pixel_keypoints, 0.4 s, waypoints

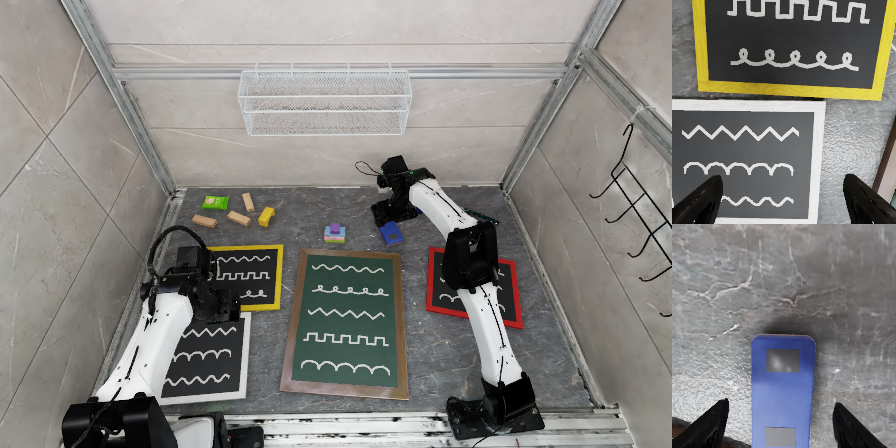R 163 -13 1085, -10 37 92, 95 -25 20, 77. L -279 208 822, -4 40 92, 99 -7 7, 85. Camera 898, 1 -62 -78

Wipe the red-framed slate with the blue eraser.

R561479524536511519567499520 L365618500406630500356636500
